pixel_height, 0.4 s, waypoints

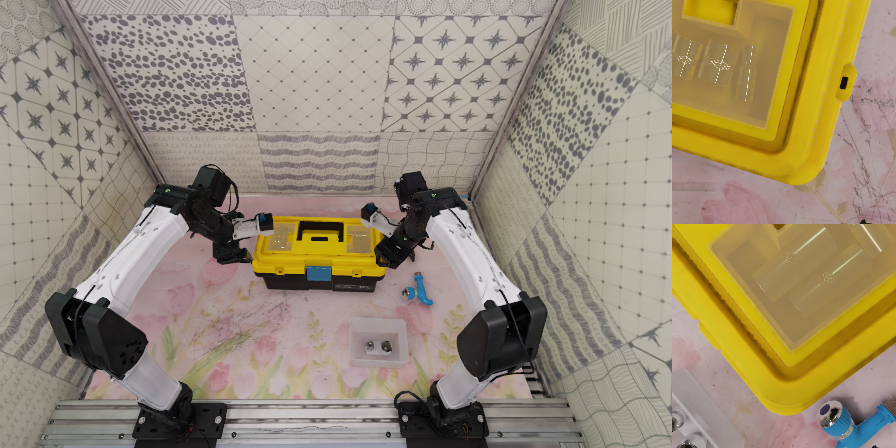R 132 652 460, -27 94 20, 64 2 77, 66. L -221 644 471, 32 92 23, 20 18 -96, 65. Camera 873, 0 76 65, 100 0 0

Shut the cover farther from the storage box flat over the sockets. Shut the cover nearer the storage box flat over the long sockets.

R405265230506510503527 L224258242503481494527
